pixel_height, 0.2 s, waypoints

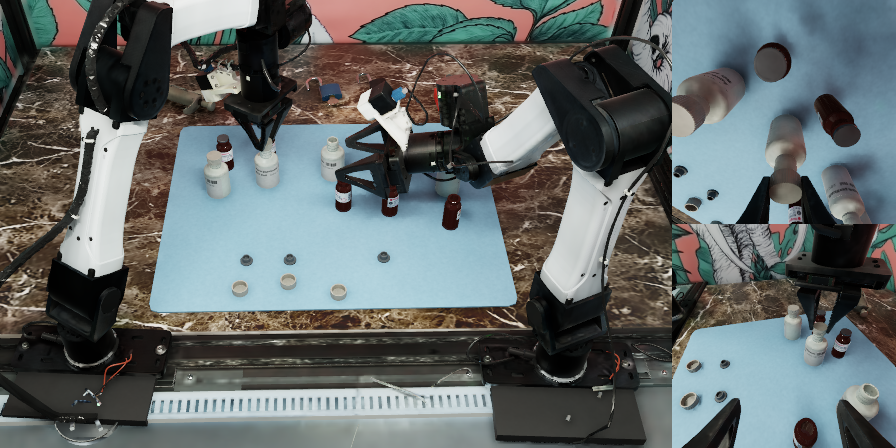R 22 738 844, -94 27 19, 21 2 98, 69. L -109 768 926, 0 100 -2, 53 2 84, 22. Camera 862, 0 72 69, 100 0 0

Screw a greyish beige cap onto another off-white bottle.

R349159124500500500501 L264148076497545501478
